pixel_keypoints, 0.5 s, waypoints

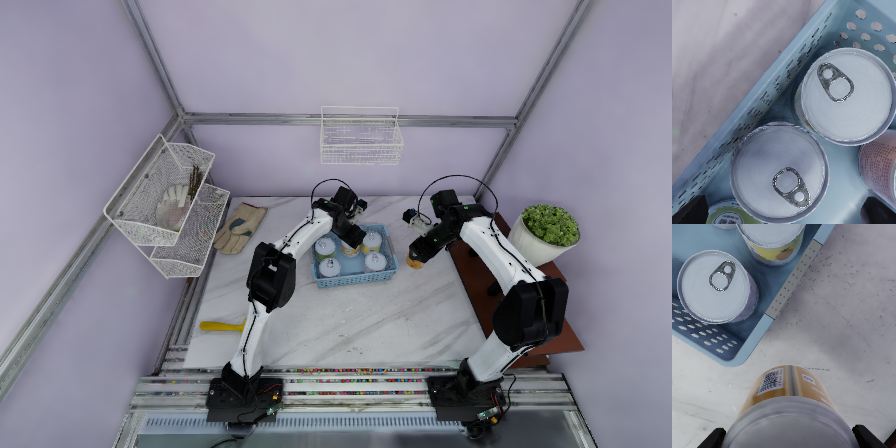R 263 81 867, -24 41 88, 74 -51 44, 66. L 50 39 977, 32 32 89, 72 53 -45, 85. Camera 892, 1 -63 -77

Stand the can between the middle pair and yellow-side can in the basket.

R584511499557543502572524496 L489498426511522443489503433
